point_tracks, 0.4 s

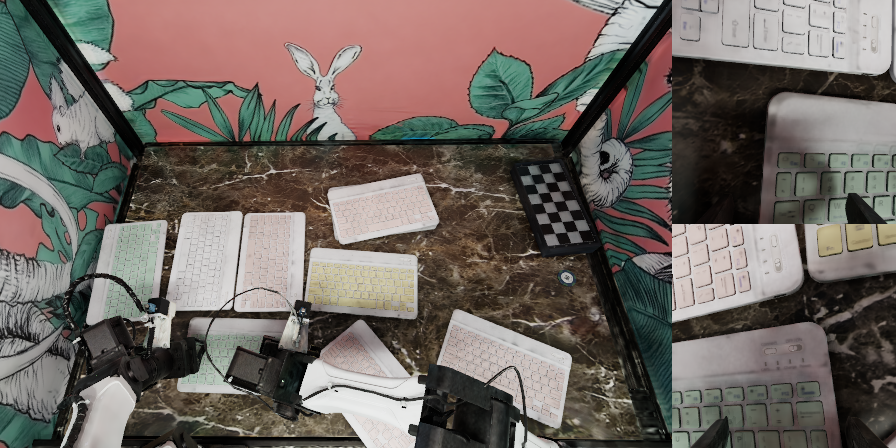R -96 252 817, -12 -3 99, 96 25 12, 66. L -304 254 826, 22 2 98, 96 -16 -21, 66. Camera 865, -2 -48 -88
0: (288.3, 372.0, 0.698)
1: (267.4, 344.0, 0.812)
2: (309.0, 353.1, 0.822)
10: (147.8, 367.8, 0.709)
11: (206.0, 346.3, 0.817)
12: (168.8, 350.4, 0.835)

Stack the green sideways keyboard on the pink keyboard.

0: (291.8, 376.8, 0.713)
1: (273.4, 351.9, 0.830)
2: (314.0, 360.4, 0.836)
10: (151.4, 373.0, 0.713)
11: (209.6, 352.9, 0.820)
12: (173.0, 358.0, 0.839)
